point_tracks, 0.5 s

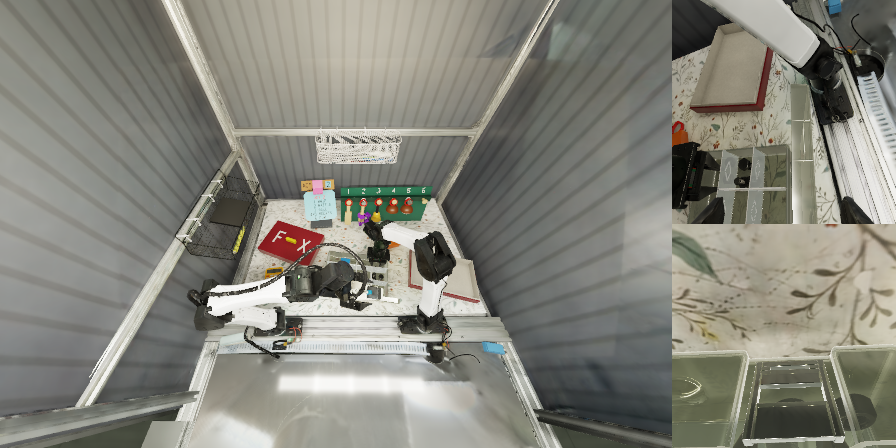R 197 202 930, -1 77 64, 99 11 -12, 33. L 107 224 615, 82 29 49, -13 94 -32, 62. Camera 897, -2 -61 -79
0: (379.6, 248.3, 0.853)
1: (370.4, 264.1, 0.933)
2: (381.3, 265.6, 0.927)
10: (338.9, 288.2, 0.556)
11: (367.8, 306.0, 0.602)
12: (369.7, 279.6, 0.628)

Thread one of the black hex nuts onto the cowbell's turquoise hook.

0: (379.2, 250.8, 0.863)
1: (370.1, 266.5, 0.942)
2: (380.7, 267.9, 0.936)
10: (339.0, 288.2, 0.556)
11: (367.8, 306.0, 0.602)
12: (369.7, 279.5, 0.628)
